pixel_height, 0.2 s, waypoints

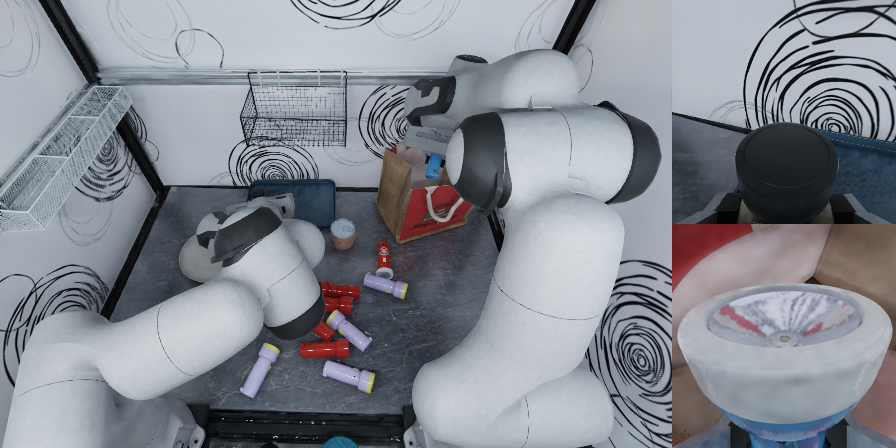R 277 642 749, -8 100 -5, 95 6 -31, 35. L -243 799 743, -27 50 82, 95 1 31, 42. Camera 878, 0 78 63, 100 0 0

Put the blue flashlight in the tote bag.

R430180156499500500465 L261202074500501499458
